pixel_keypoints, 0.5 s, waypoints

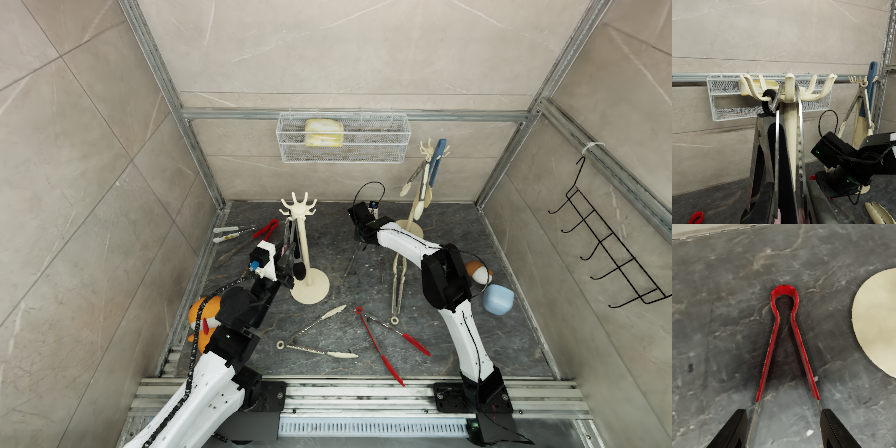R 126 37 1036, 13 3 99, 98 16 -13, 50. L -118 53 662, 37 -82 43, 92 29 -24, 21. Camera 885, 1 -64 -77

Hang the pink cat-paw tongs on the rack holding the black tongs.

R533515500525512499540517501 L430600510456532504449529496
